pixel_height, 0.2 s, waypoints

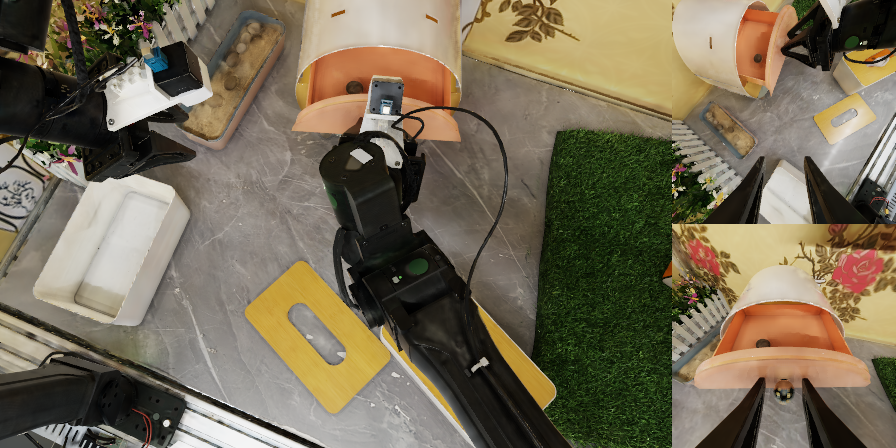R 46 521 281, 9 40 91, 99 1 -10, 40. L -169 444 233, 56 81 21, 23 9 -97, 39. Camera 742, -1 96 29, 100 1 0

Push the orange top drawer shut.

R379102217498497498499 L184139290494500498501
